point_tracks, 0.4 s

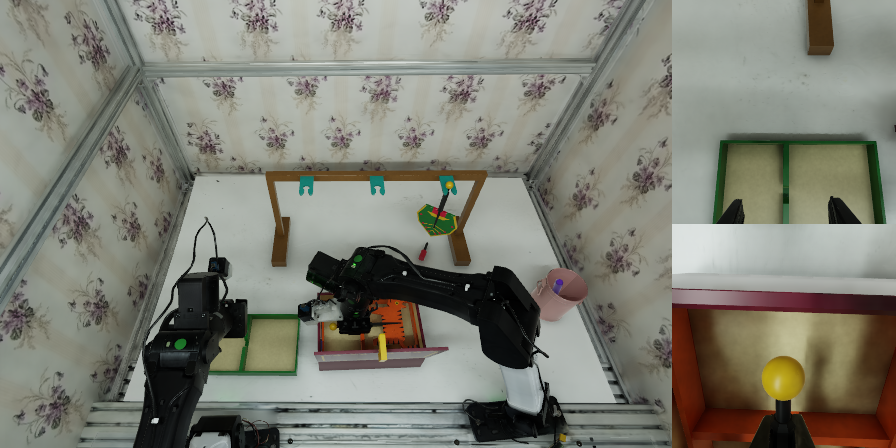R 31 232 840, -6 62 78, -5 -78 62, 12. L -220 177 764, 0 -2 100, 100 -1 0, 46. Camera 891, 0 -61 -79
0: (354.9, 301.1, 0.746)
1: (350.2, 331.8, 0.830)
2: (349.1, 318.6, 0.850)
10: (210.8, 326.2, 0.644)
11: (246.5, 308.8, 0.764)
12: (214.7, 309.0, 0.764)

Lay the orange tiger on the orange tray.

0: (354.0, 301.8, 0.752)
1: (348.6, 328.4, 0.841)
2: (348.0, 320.1, 0.853)
10: (211.0, 326.1, 0.644)
11: (246.5, 308.7, 0.764)
12: (214.8, 308.9, 0.764)
